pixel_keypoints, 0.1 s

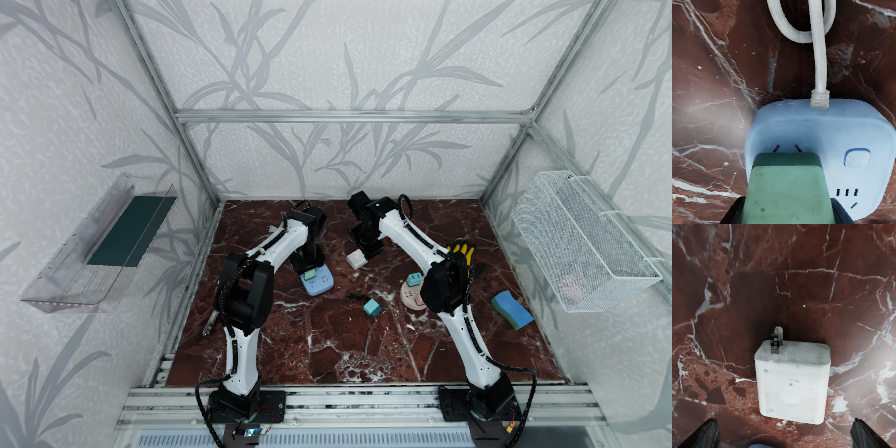R 89 86 940, -11 50 86, 55 75 -36, 72. L -88 154 895, 0 64 77, 90 -33 28, 40. Camera 864, 1 -63 -78

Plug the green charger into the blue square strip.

R533513500517520502535555498 L470540505479567502467575506
